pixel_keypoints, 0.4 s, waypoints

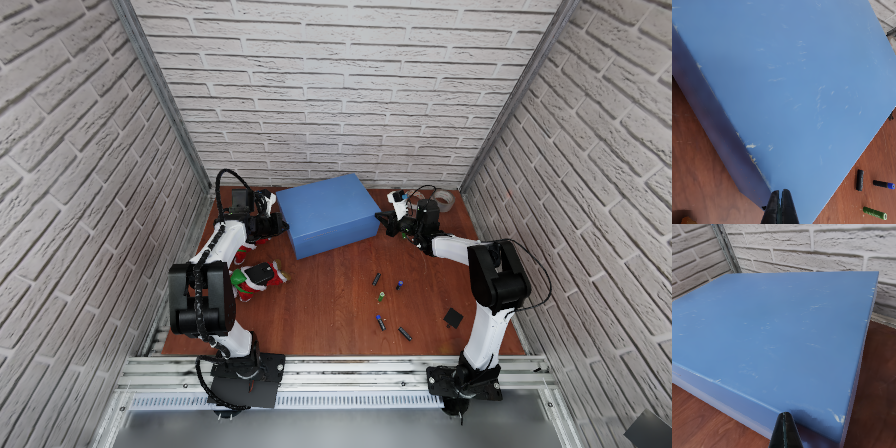R 151 -29 964, -77 -30 56, 63 -44 64, 0. L -168 9 898, 52 2 85, 84 -21 -51, 0. Camera 886, 4 -61 -79

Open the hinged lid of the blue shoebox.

R575498490543484490546480490 L421502496452500495447502496
